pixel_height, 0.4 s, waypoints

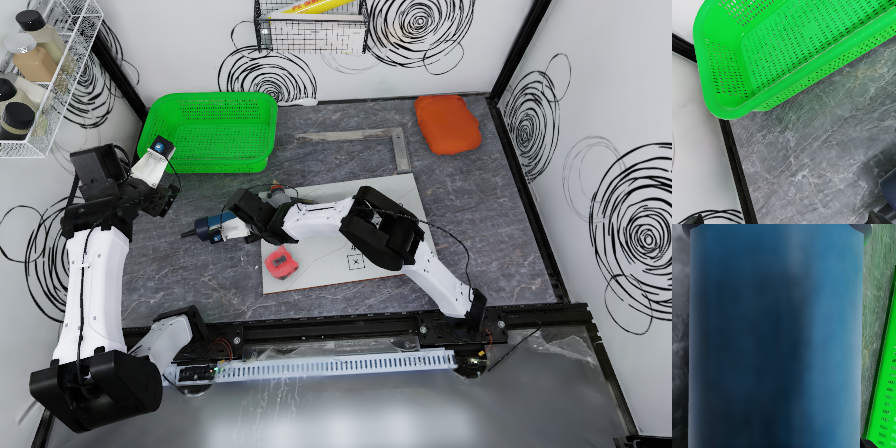R -259 820 463, -55 66 51, -25 -72 65, 66. L -398 618 437, -12 65 75, 82 50 -29, 74. Camera 858, -1 88 47, 100 2 0

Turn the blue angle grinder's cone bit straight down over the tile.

R243214046501501502450 L154181240500500500499
